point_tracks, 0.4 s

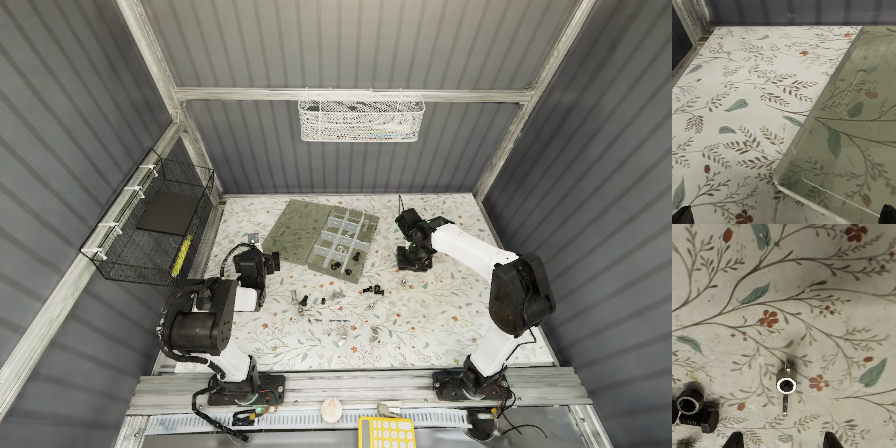R 235 145 898, -1 53 85, 100 8 -3, 40. L -268 101 947, -20 -42 88, 98 -8 19, 94. Camera 877, 0 -64 -77
0: (417.4, 252.2, 0.795)
1: (398.6, 267.5, 0.899)
2: (416.8, 269.0, 0.897)
10: (256.6, 273.5, 0.841)
11: (275.2, 251.7, 0.957)
12: (241.2, 255.0, 0.936)

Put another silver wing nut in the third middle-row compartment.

0: (415.1, 254.6, 0.817)
1: (397.7, 269.2, 0.921)
2: (416.0, 271.4, 0.916)
10: (256.6, 273.5, 0.841)
11: (275.2, 251.6, 0.957)
12: (241.1, 255.0, 0.936)
